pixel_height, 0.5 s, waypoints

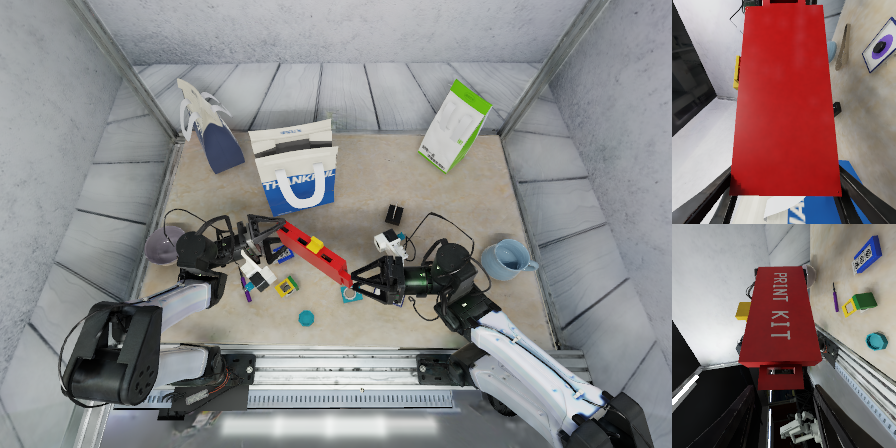R 44 617 161, -100 9 0, 9 99 -11, 59. L -120 641 279, 95 -5 30, 9 99 -10, 82. Camera 850, 0 90 43, 100 0 0

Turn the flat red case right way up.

R352280235501502502499 L284233209500500500458
